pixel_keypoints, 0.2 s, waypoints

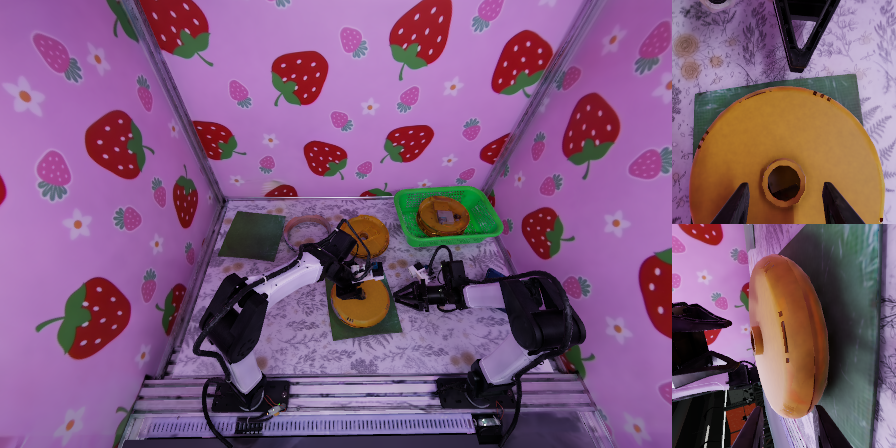R 197 232 860, -95 14 29, 31 64 71, 33. L 76 200 836, 57 51 64, 2 77 -64, 49. Camera 874, 0 -64 -77

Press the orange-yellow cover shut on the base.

R602606500561603496563616503 L503579523525619517523585523
